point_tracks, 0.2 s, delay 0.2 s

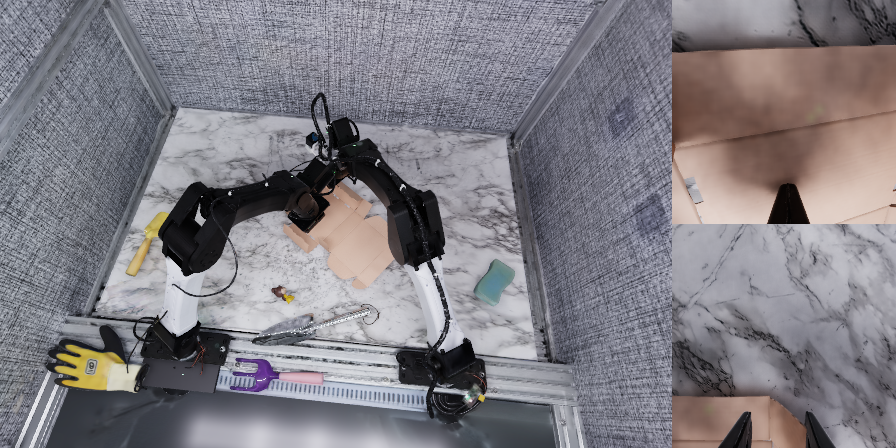R -31 -141 1049, -39 10 92, 69 -63 36, 32. L -55 -13 1020, 19 27 94, 68 -73 7, 0. Camera 915, 2 -46 -89
0: (342.1, 165.5, 0.939)
1: (319.0, 180.9, 1.040)
2: (331.7, 170.4, 1.058)
10: (304.8, 205.9, 0.906)
11: (318.8, 216.7, 1.020)
12: (314.0, 221.9, 1.019)

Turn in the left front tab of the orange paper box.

0: (342.6, 167.2, 0.934)
1: (321.3, 183.5, 1.036)
2: (331.7, 175.0, 1.053)
10: (303.1, 212.0, 0.921)
11: (314.4, 225.0, 1.034)
12: (309.5, 229.9, 1.031)
